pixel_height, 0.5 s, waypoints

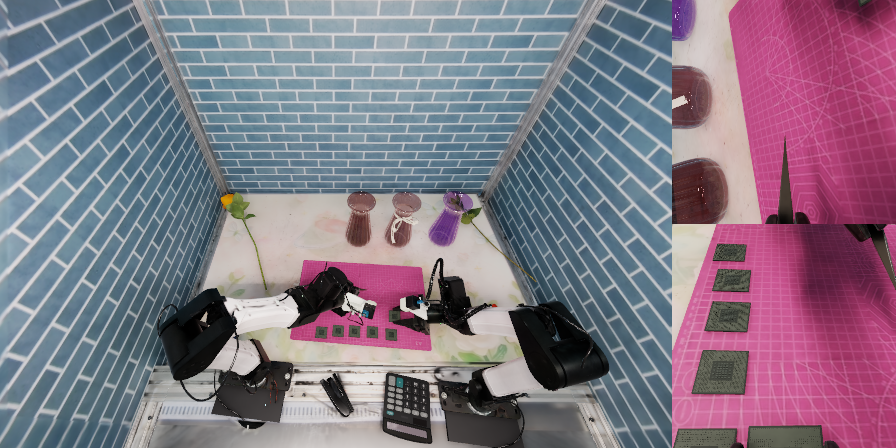R 187 839 326, -89 45 13, 11 -7 99, 35. L 58 793 388, 62 61 49, -23 74 -63, 6. Camera 887, 0 77 64, 100 0 0

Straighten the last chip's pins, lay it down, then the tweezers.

R413336024499497505465 L366282086455458451494
